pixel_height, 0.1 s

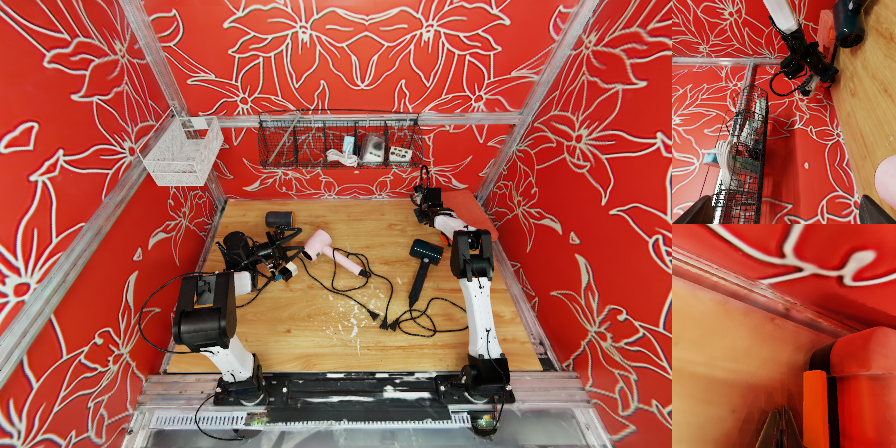R 381 863 812, 18 65 74, 89 -42 16, 0. L -120 667 505, 91 1 42, 0 100 -1, 85. Camera 877, -1 76 65, 100 1 0

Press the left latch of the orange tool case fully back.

R429207028503500501500 L299240210500500500500
